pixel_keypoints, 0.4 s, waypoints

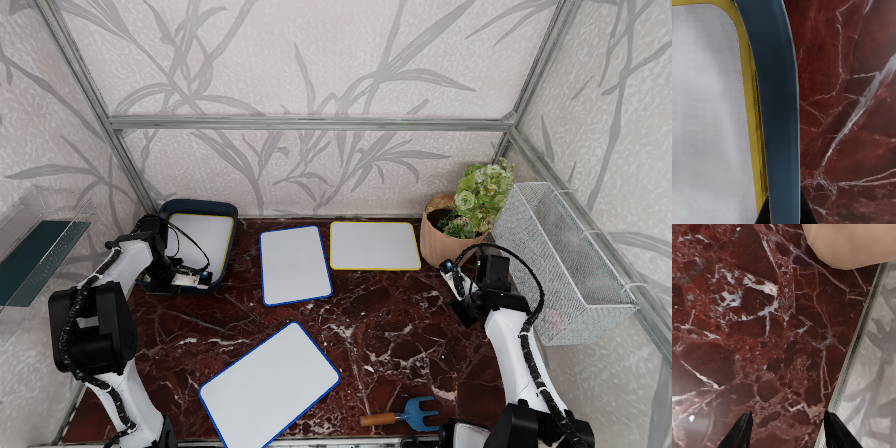R 326 199 835, 12 21 97, 84 -54 1, 44. L -445 179 927, -8 55 83, 1 84 -55, 7. Camera 888, 2 -69 -73

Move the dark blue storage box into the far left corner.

R643620500617630500641607500 L330565536350596536351587531
